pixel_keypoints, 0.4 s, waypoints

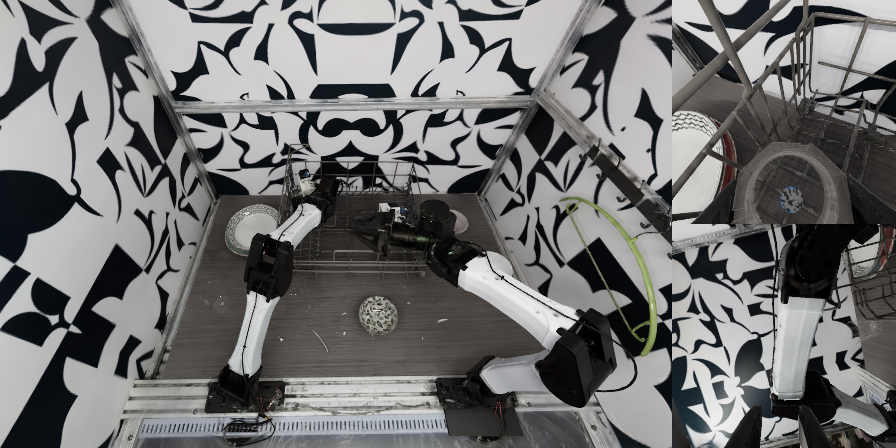R 47 9 687, -95 -15 26, 4 79 61, 22. L -121 -88 1030, -48 -22 85, 85 -33 40, 68. Camera 885, 0 -63 -78

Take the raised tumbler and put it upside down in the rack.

R569518500519497503519514497 L480473502472463495461468512
